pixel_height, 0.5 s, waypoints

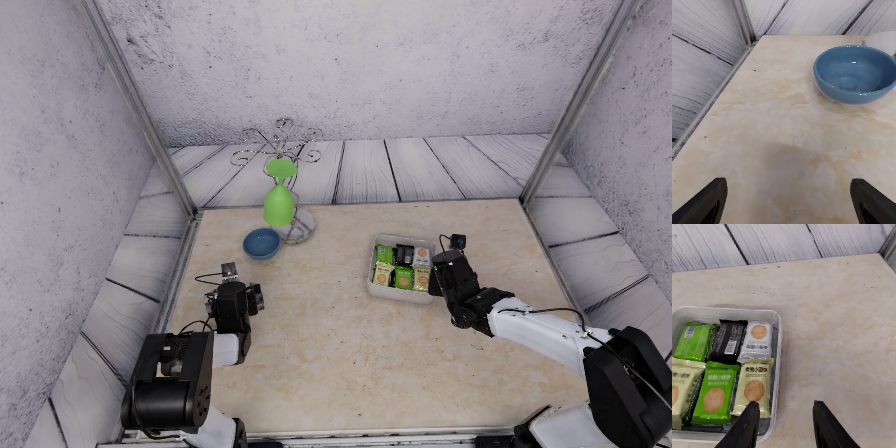R 261 760 506, 13 59 80, 99 -1 -16, 38. L -292 822 496, -31 46 83, 95 12 29, 86. Camera 898, -2 75 66, 100 2 0

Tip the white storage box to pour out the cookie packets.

R441269144500504500499
